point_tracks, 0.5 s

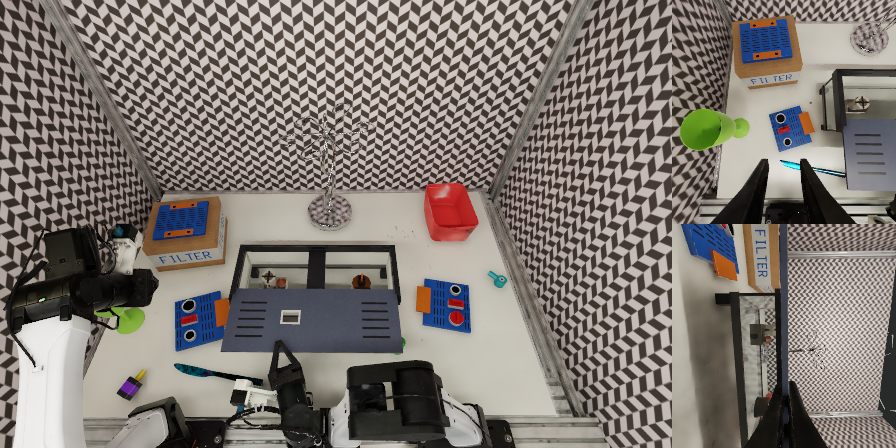R -121 267 762, -32 -74 60, 0 -63 -78, 5. L -383 120 709, 0 7 100, 100 -1 0, 30. Camera 889, -1 -63 -78
0: (293.9, 405.8, 0.691)
1: (280.7, 349.8, 0.772)
2: (279.3, 345.7, 0.753)
10: (106.4, 290.8, 0.590)
11: (157.6, 283.7, 0.709)
12: (132.7, 284.0, 0.709)

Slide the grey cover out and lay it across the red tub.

0: (295.3, 425.2, 0.669)
1: (280.9, 365.4, 0.749)
2: (279.8, 362.2, 0.733)
10: (106.5, 290.7, 0.590)
11: (157.7, 283.6, 0.709)
12: (132.7, 283.9, 0.709)
